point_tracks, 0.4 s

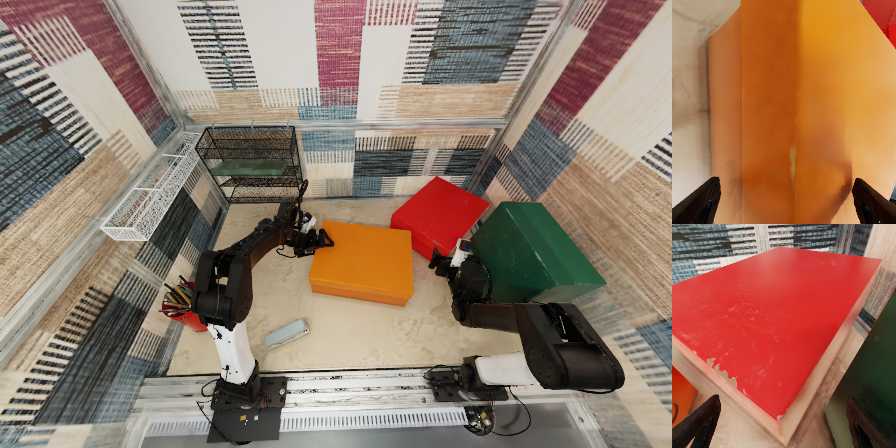R 398 104 801, 18 -56 81, 98 18 -10, 93. L -50 87 831, 70 30 65, 72 -36 -60, 93. Camera 796, -1 -63 -78
0: (457.4, 279.2, 0.704)
1: (432.7, 250.4, 0.807)
2: (465.5, 256.6, 0.796)
10: (295.7, 239.2, 0.753)
11: (333.2, 242.9, 0.797)
12: (312.3, 252.2, 0.864)

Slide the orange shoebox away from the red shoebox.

0: (449.0, 273.9, 0.718)
1: (423.3, 249.1, 0.826)
2: (455.5, 252.5, 0.816)
10: (271.0, 247.3, 0.754)
11: (308.0, 251.0, 0.816)
12: (285.9, 260.9, 0.867)
